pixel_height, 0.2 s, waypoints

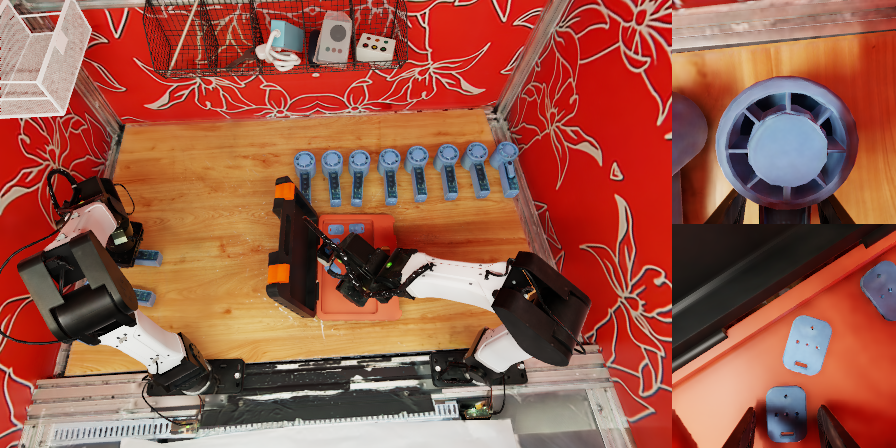R 26 860 298, -35 91 22, 53 0 85, 42. L -502 846 363, -31 95 2, 4 -1 100, 49. Camera 888, 0 88 47, 100 0 0

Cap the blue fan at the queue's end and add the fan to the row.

R348284024500500499501 L129257033498501498501
